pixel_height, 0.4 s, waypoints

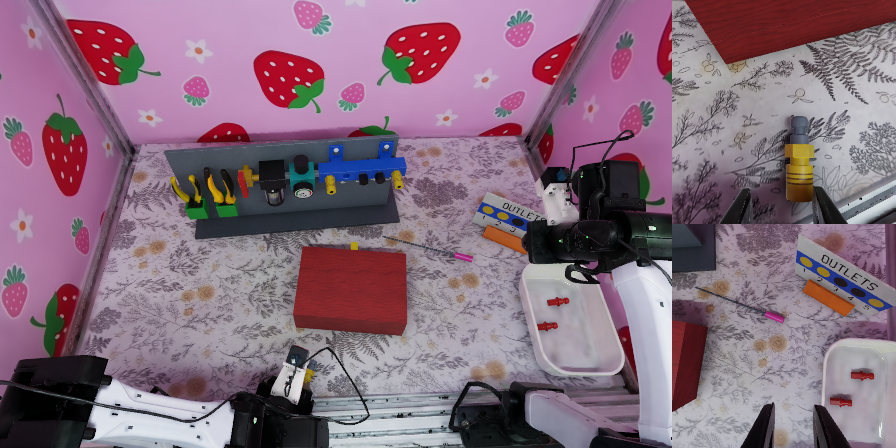R 350 611 363, -2 87 50, 100 0 5, 27. L -71 842 175, 20 76 62, 94 3 -35, 36. Camera 874, 1 84 55, 100 -1 0

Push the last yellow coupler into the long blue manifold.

R535242262500500500501 L303383013498503497501
